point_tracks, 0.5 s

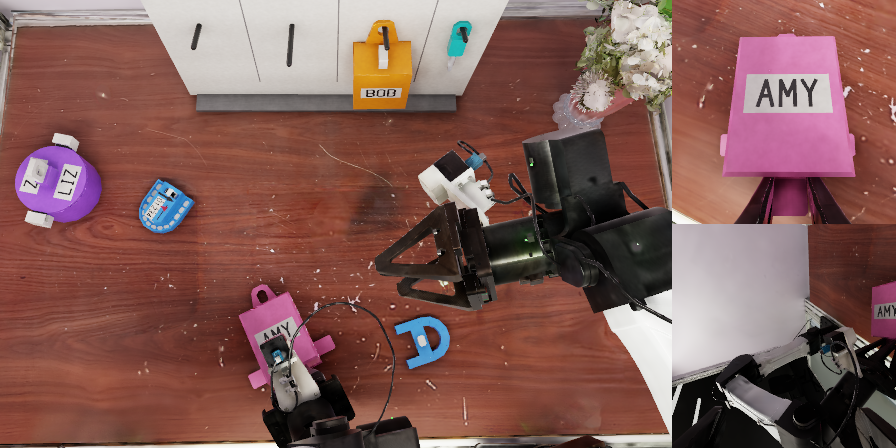R 64 50 551, -95 22 24, 31 36 88, 90. L -53 216 761, -25 -27 93, 90 -43 11, 24. Camera 859, 1 -24 -97
0: (521.8, 249.2, 0.522)
1: (387.1, 257.5, 0.503)
2: (409.7, 288.0, 0.599)
10: (315.8, 433.7, 0.650)
11: (311.7, 372.2, 0.764)
12: (283.3, 386.7, 0.759)

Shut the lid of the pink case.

0: (521.8, 249.1, 0.522)
1: (387.0, 257.4, 0.502)
2: (409.7, 288.1, 0.600)
10: (314.7, 438.4, 0.648)
11: (309.4, 375.9, 0.762)
12: (281.8, 389.7, 0.757)
